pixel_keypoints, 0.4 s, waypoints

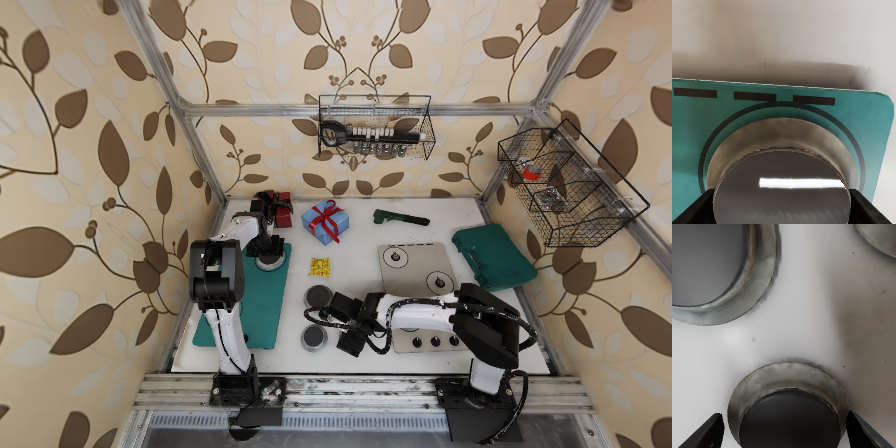R 46 337 837, -16 55 82, 41 -72 56, 80. L -239 107 994, 1 47 89, 100 -2 -1, 79. Camera 888, -1 -63 -78

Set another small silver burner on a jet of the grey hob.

R525651501511683510520649493 L425525501450545500418546500
